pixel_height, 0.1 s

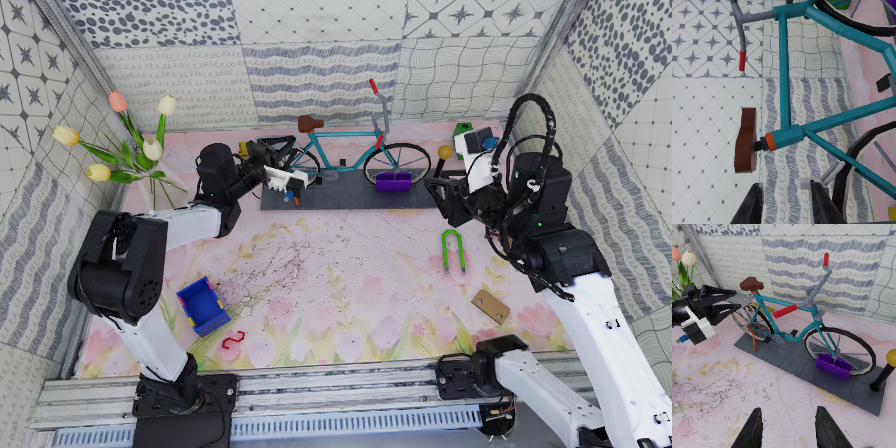R 175 537 410, -54 38 75, 84 16 52, 30. L -106 638 581, 69 6 73, 0 100 -7, 28. Camera 858, -1 86 51, 100 1 0

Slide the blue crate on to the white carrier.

R438180321500500500499 L285143246506502498501
